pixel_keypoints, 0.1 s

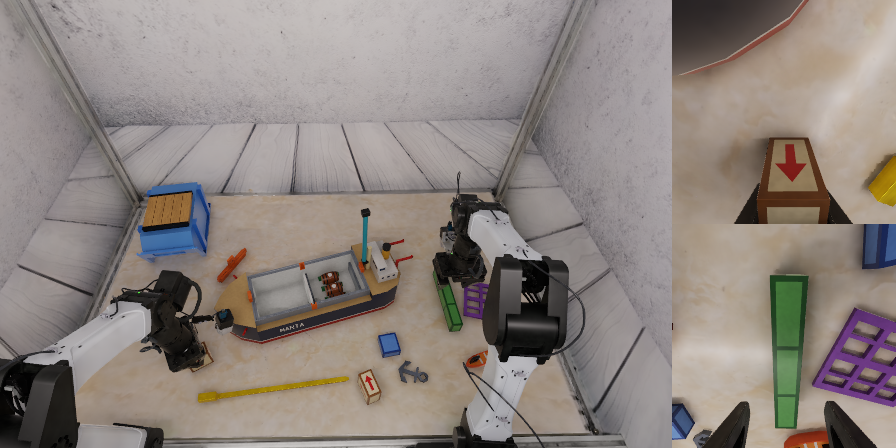R 280 144 917, 0 66 75, 100 -6 4, 56. L -312 294 847, 11 61 78, 51 64 -58, 30. Camera 865, -1 -66 -75

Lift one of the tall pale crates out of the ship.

R628545500599591500632588500 L336665501365716494355677507
